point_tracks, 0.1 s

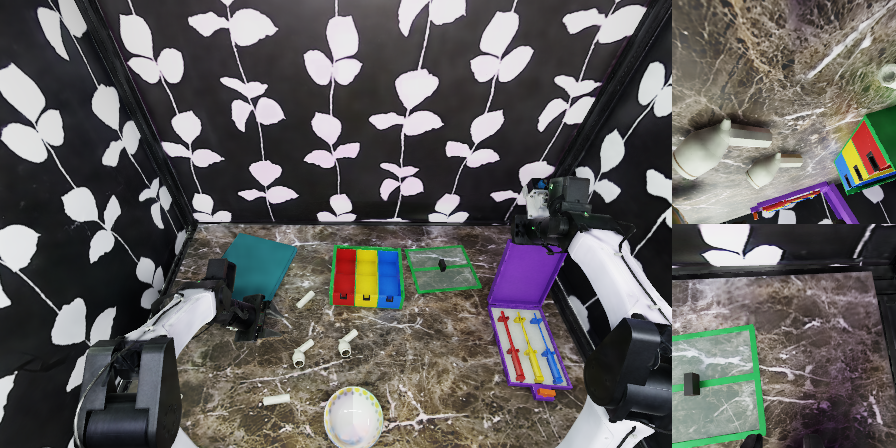R 447 16 820, 6 2 100, 100 5 -6, 20. L -141 243 804, 63 41 66, 9 -88 46, 37. Camera 836, -1 -70 -72
0: (547.3, 230.4, 0.700)
1: (510.7, 230.1, 0.821)
2: (527.8, 230.8, 0.819)
10: (235.6, 314.1, 0.724)
11: (279.0, 313.5, 0.817)
12: (275.1, 338.0, 0.790)

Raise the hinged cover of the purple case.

0: (547.6, 230.9, 0.700)
1: (508.6, 230.4, 0.821)
2: (530.7, 231.4, 0.818)
10: (232.6, 312.0, 0.707)
11: (279.5, 314.4, 0.793)
12: (270.4, 339.2, 0.774)
